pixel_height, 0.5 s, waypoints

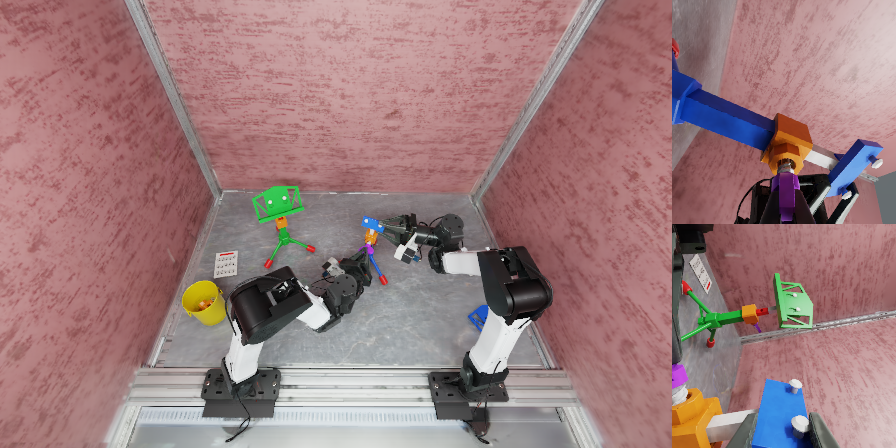R 154 627 499, -98 -5 17, 7 -98 16, 33. L 107 693 455, 39 -2 92, -43 -89 16, 7. Camera 863, 2 78 63, 100 -3 0

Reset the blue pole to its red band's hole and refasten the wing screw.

R382227236500500499493 L365251164515499535498
